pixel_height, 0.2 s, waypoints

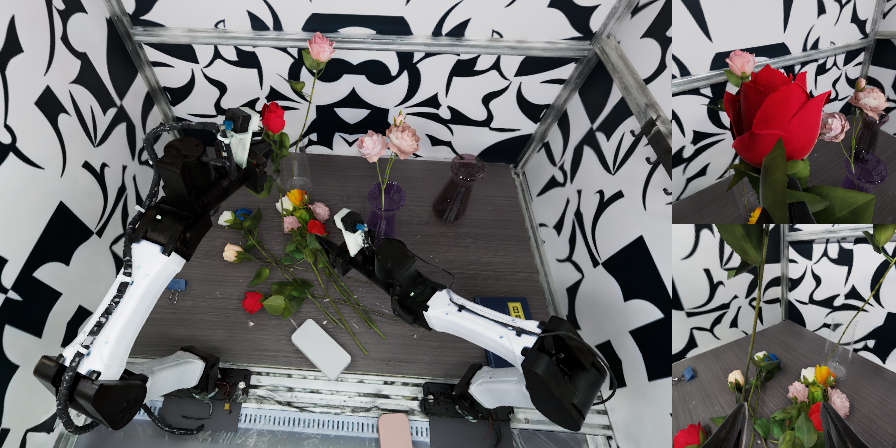R -11 668 407, -71 11 70, 70 -1 72, 49. L -122 496 494, 56 13 82, 82 6 -57, 3. Camera 928, 1 84 54, 100 -1 0

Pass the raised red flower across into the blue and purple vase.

R324220299513495510501 L272136470524508496497
